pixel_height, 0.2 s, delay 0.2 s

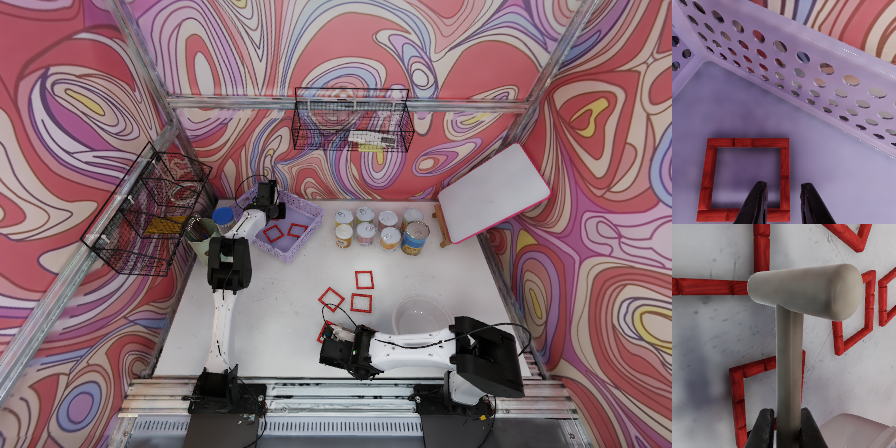R 88 848 254, 13 81 57, 30 -58 76, 12. L -237 845 756, 2 72 70, 100 0 -3, 22. Camera 896, 0 78 63, 100 -1 0

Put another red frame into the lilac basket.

R364337047500500501488 L277210109501500500506
